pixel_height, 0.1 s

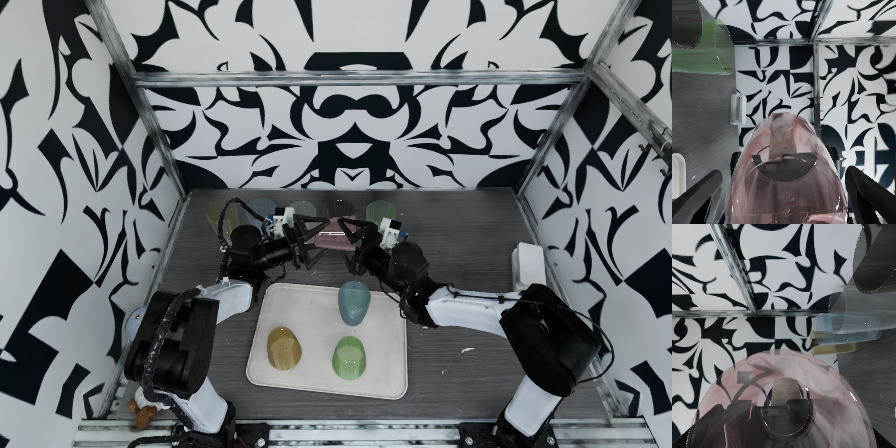R 19 661 503, -70 0 71, 0 100 0, 82. L -24 663 502, 91 -1 41, -1 -100 -2, 90. Camera 894, 0 78 63, 100 0 0

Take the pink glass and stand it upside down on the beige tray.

R343234232500500500474 L325234231499498499501
